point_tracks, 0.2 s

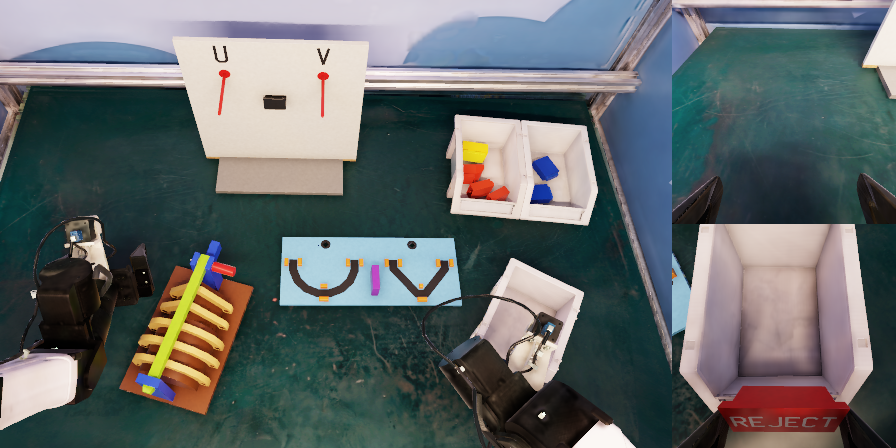R 246 218 786, 28 -4 96, 87 45 -23, 75. L -356 49 865, -14 -55 83, 99 -9 11, 97. Camera 859, 3 -48 -88
0: (510.8, 406.7, 0.671)
1: (477.5, 359.9, 0.797)
2: (540.0, 393.9, 0.775)
10: (92.0, 306.2, 0.766)
11: (147.8, 251.4, 0.871)
12: (70.6, 258.5, 0.859)

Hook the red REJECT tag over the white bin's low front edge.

0: (506.3, 406.7, 0.681)
1: (475.0, 361.2, 0.806)
2: (533.4, 392.2, 0.786)
10: (92.0, 306.1, 0.766)
11: (147.7, 251.3, 0.871)
12: (70.5, 258.4, 0.858)
